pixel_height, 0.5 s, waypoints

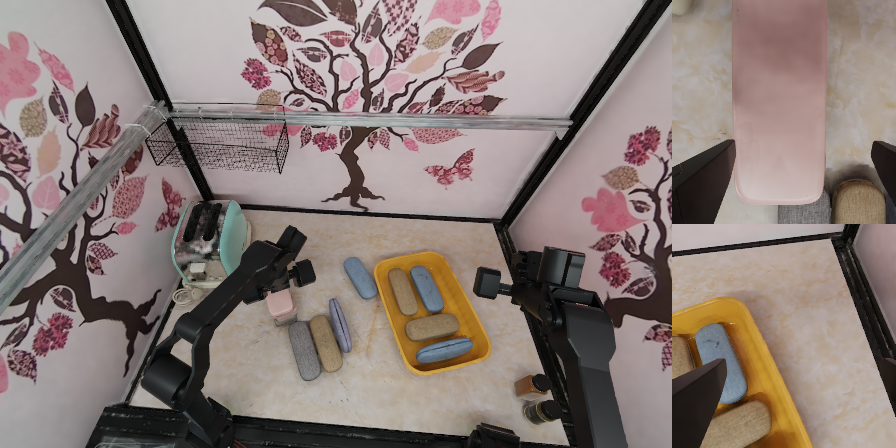R 395 605 335, 16 71 69, 97 1 -23, 86. L -156 740 390, -10 96 26, 93 0 36, 75. Camera 885, 0 77 64, 100 0 0

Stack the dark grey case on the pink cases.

R509281279500500500500 L299343081507500502499
